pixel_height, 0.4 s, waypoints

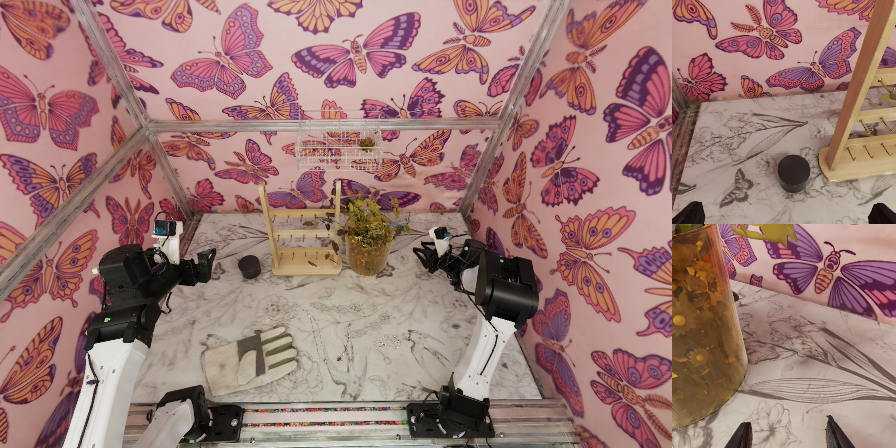R 288 767 616, -60 25 76, 79 6 61, 41. L -346 541 426, 12 36 93, 99 0 -13, 91. Camera 851, 0 72 69, 100 0 0

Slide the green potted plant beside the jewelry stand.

R434255108496533493499 L194251310500500500501
